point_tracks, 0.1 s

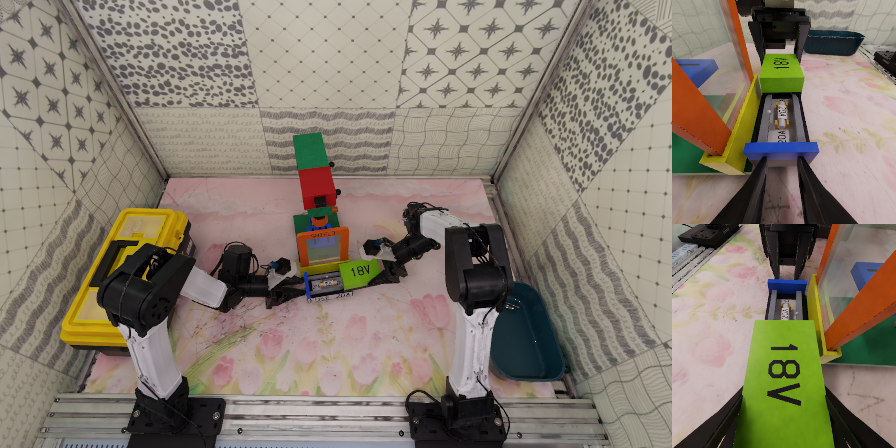R 90 128 937, -76 51 40, -23 -79 57, 66. L -97 169 929, 91 9 40, 18 79 -59, 31. Camera 883, 0 -60 -80
0: (406.4, 250.0, 0.888)
1: (373.7, 285.5, 0.912)
2: (364.8, 257.9, 0.961)
10: (255.0, 286.2, 0.881)
11: (301.1, 295.8, 0.914)
12: (298.9, 278.7, 0.944)

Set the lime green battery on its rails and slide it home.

0: (406.4, 252.3, 0.887)
1: (370.5, 279.8, 0.923)
2: (366.5, 265.3, 0.949)
10: (254.9, 286.1, 0.881)
11: (301.1, 295.5, 0.914)
12: (298.9, 278.8, 0.944)
